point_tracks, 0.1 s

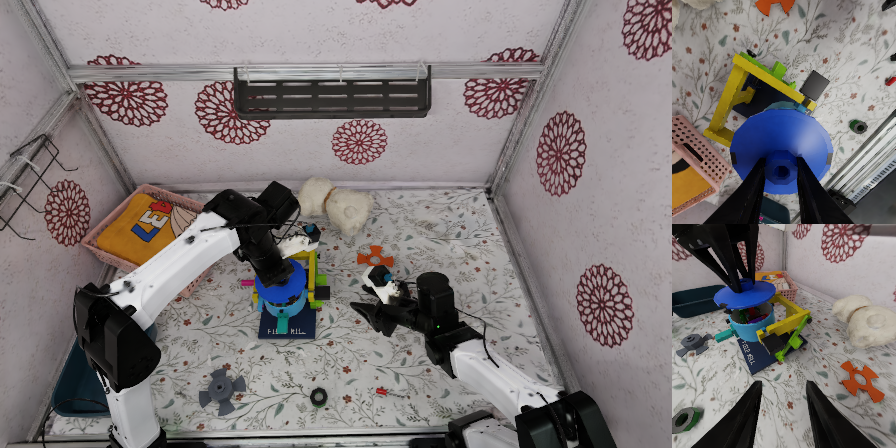R 57 160 836, -77 -16 62, 55 -65 53, 44. L -122 110 822, 15 52 84, 52 68 -52, 30. Camera 900, 0 -65 -76
0: (412.0, 314.5, 0.762)
1: (354.8, 309.1, 0.819)
2: (369.9, 287.1, 0.853)
10: (261.2, 248.9, 0.721)
11: (283.9, 284.3, 0.809)
12: (273.5, 266.9, 0.835)

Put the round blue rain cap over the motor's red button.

0: (412.2, 315.0, 0.763)
1: (354.9, 310.1, 0.819)
2: (370.2, 287.9, 0.854)
10: (260.6, 249.4, 0.720)
11: (281.7, 282.7, 0.811)
12: (274.0, 269.7, 0.830)
